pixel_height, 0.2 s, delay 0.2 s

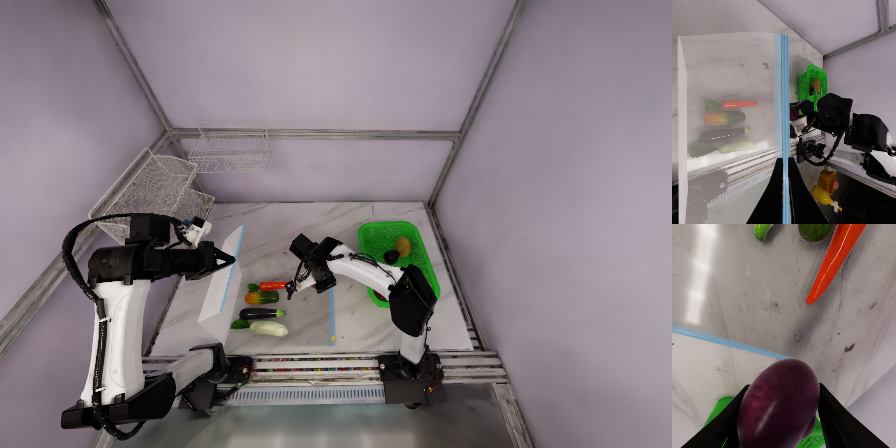R -44 776 375, -8 98 19, -48 -21 85, 62. L -272 561 322, 59 68 43, 75 -67 3, 3. Camera 911, 1 78 63, 100 -2 0

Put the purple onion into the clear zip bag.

R299286117500470503495 L229261352501500500497
